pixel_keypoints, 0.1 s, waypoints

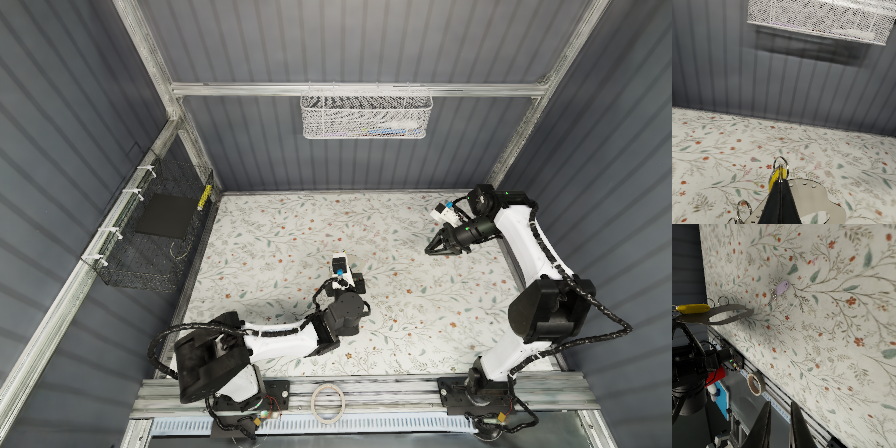R 264 74 793, -69 45 56, 71 30 63, 13. L 22 99 772, -2 -78 63, 99 -11 -10, 2. Camera 900, 0 -61 -79

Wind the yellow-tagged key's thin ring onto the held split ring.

R635511501592542493596536509 L491616504494554506489555507
